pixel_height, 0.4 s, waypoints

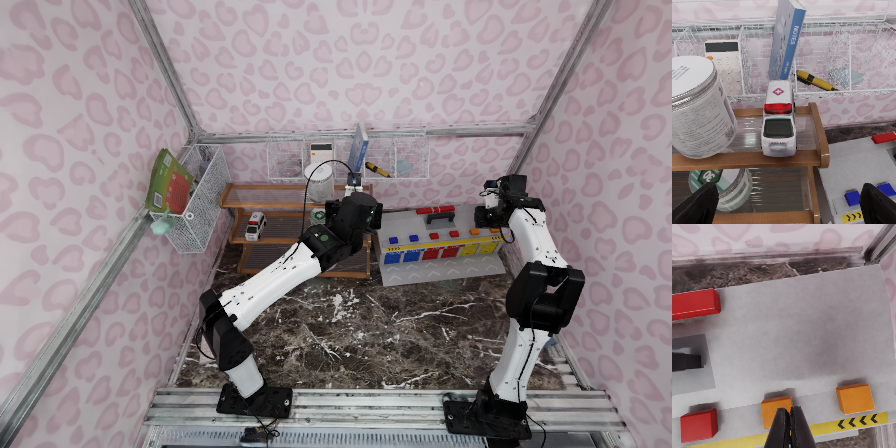R 452 709 634, 4 81 58, 100 0 -6, 0. L 24 528 547, 11 32 94, 99 1 -12, 88. Camera 898, -4 74 67, 100 5 0

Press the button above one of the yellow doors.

R477228155495499501500 L354192376503497499501
